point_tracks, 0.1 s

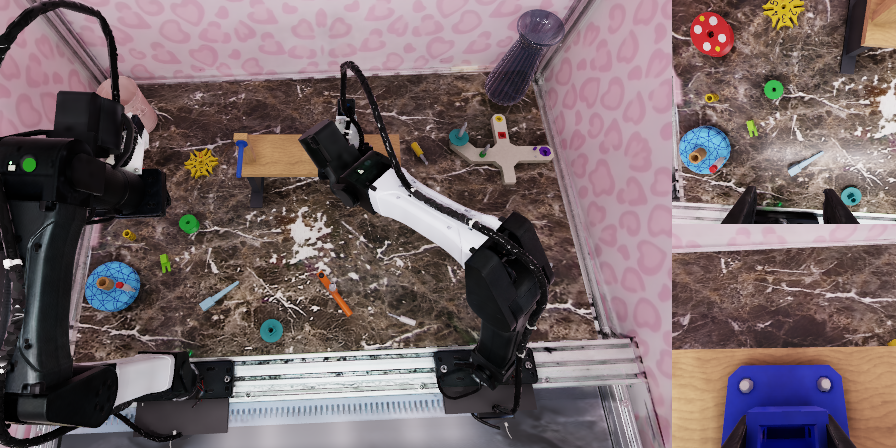R 18 -152 834, 1 -43 90, 100 1 -1, 44. L -300 -38 654, -2 7 100, 100 -4 2, 41. Camera 879, 0 -34 -94
0: (345.4, 168.7, 0.725)
1: (329.4, 150.7, 0.834)
2: (360.2, 150.9, 0.833)
10: (112.6, 189.2, 0.535)
11: (170.8, 200.2, 0.655)
12: (133.1, 201.7, 0.654)

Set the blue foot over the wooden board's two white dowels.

0: (345.0, 170.5, 0.733)
1: (332.9, 154.2, 0.843)
2: (356.6, 154.0, 0.842)
10: (112.3, 189.1, 0.534)
11: (170.4, 200.2, 0.655)
12: (133.3, 201.7, 0.653)
